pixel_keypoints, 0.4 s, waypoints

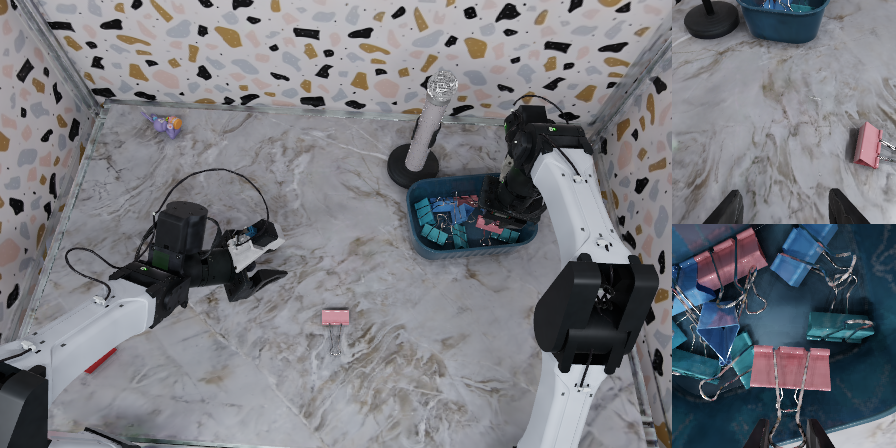R 293 -6 881, -2 43 90, 96 27 -11, 20. L -104 64 814, 76 -3 65, 37 84 -40, 50. Camera 873, 2 -46 -89

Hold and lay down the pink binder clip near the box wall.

R697417429660465440679471442 L374565500446583500433530500
